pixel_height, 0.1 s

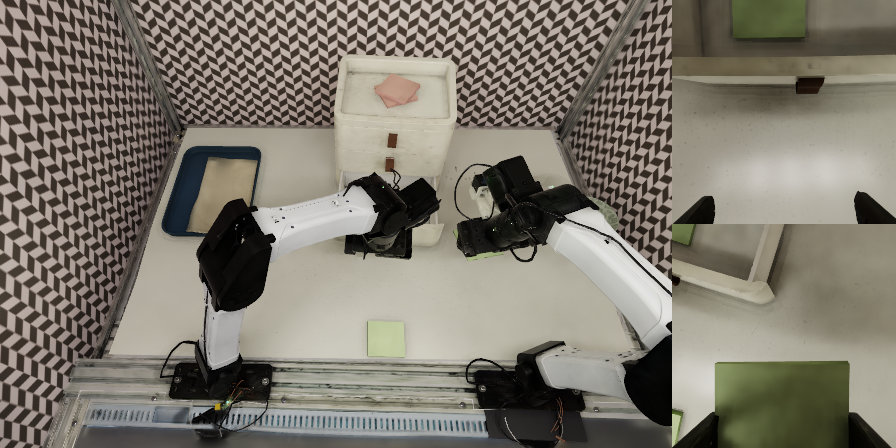R 271 704 438, -10 93 36, 98 3 20, 75. L 68 747 453, 0 95 32, 100 3 -9, 85. Camera 859, -2 82 57, 100 2 0

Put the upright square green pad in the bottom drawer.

R475218170510507503459 L378259120499496496501
